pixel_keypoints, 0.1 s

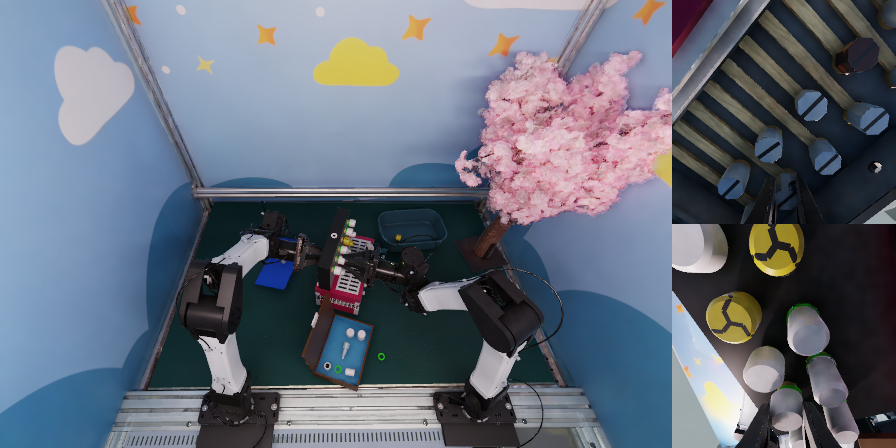R 28 106 838, -96 -22 16, -12 88 46, 24. L -27 95 846, 98 17 6, 17 -98 -11, 15. Camera 903, 1 -65 -76

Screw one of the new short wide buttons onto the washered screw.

R551570500510551506510559493 L450539499491544491490554506
